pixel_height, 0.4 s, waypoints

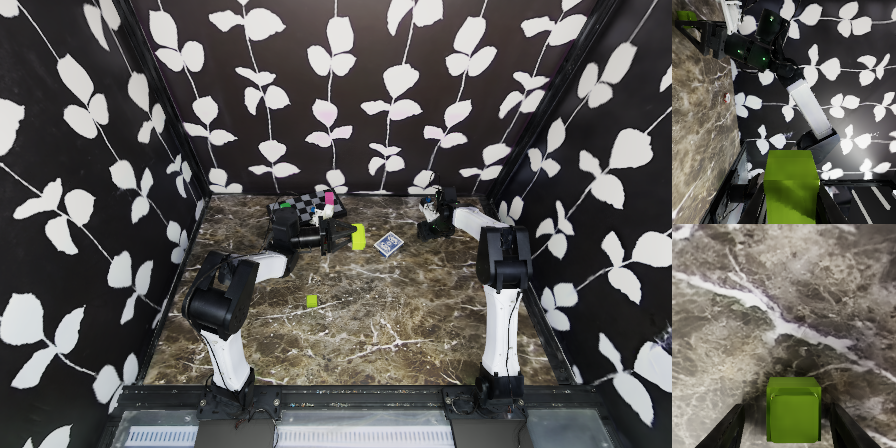R 347 869 677, -11 91 39, 96 -1 28, 59. L 54 649 504, 99 -1 13, -1 -100 1, 31. Camera 884, 1 77 64, 100 -2 0

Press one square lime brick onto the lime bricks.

R427232019502501502501 L352234236501501500486
